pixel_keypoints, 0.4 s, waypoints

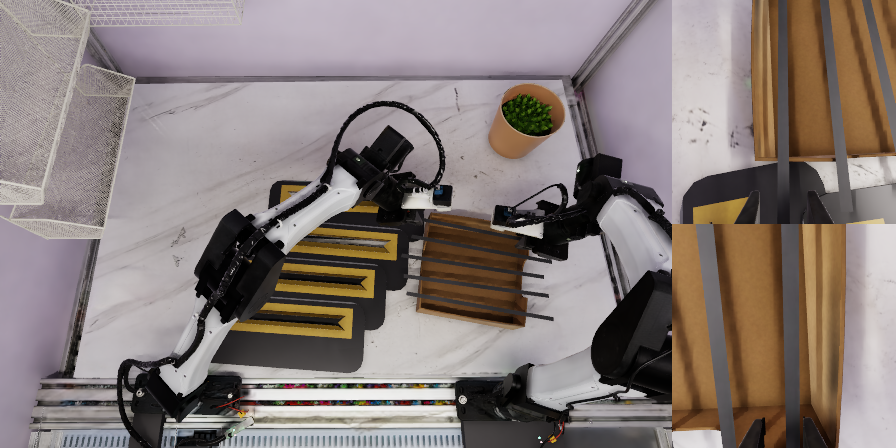R 375 32 834, -24 24 94, 22 -93 30, 23. L 168 -19 844, 66 35 66, -22 93 -28, 23. Camera 863, 0 -34 -94

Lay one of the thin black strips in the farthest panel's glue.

R730500503684533505686508502 L546453514579500513581477512
